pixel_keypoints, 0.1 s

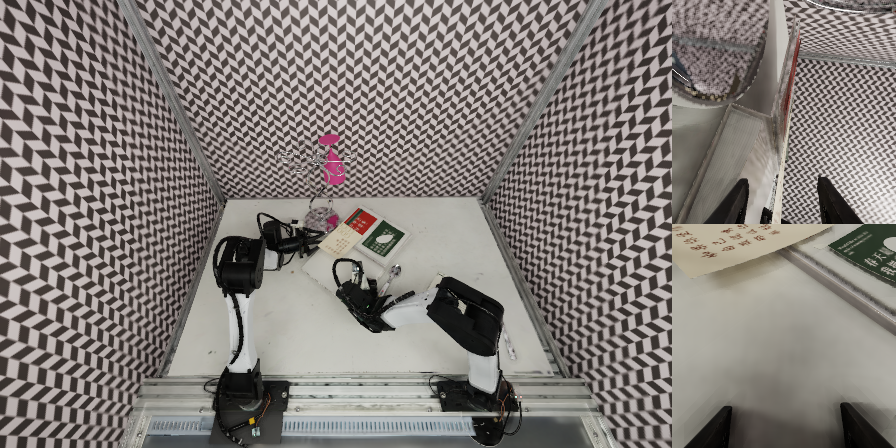R 74 201 936, -6 -28 96, 99 -15 1, 65. L -56 54 1014, 93 -19 30, 7 -73 -68, 47. Camera 881, -1 -63 -78

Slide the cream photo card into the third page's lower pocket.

R528620506512596508534591507 L453532497485511488485532498
